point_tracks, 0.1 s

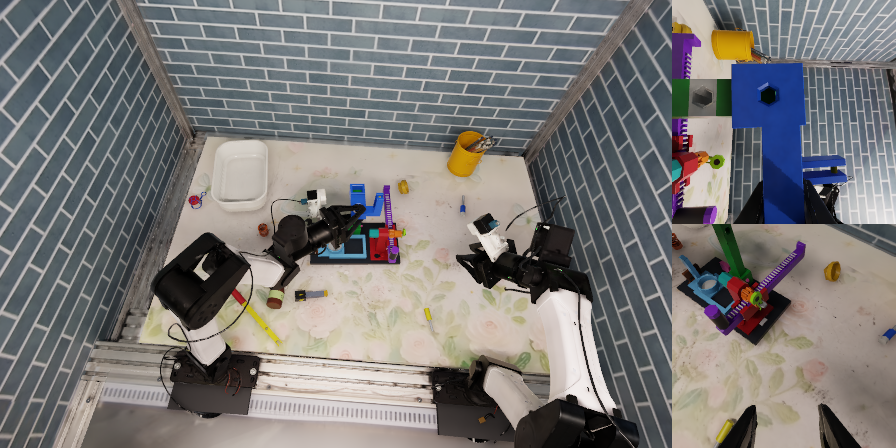R 306 70 811, -47 -17 87, 79 -51 33, 43. L 56 -26 840, 86 -46 23, -5 -51 -86, 24. Camera 911, 2 -51 -86
0: (515.6, 268.7, 0.707)
1: (459.0, 261.6, 0.801)
2: (477.2, 247.0, 0.822)
10: (315.5, 236.5, 0.813)
11: (359.3, 208.1, 0.821)
12: (359.1, 218.1, 0.859)

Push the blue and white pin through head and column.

0: (515.6, 268.7, 0.707)
1: (459.0, 261.7, 0.801)
2: (477.1, 247.1, 0.822)
10: (314.8, 239.1, 0.826)
11: (358.1, 211.5, 0.835)
12: (358.0, 221.2, 0.872)
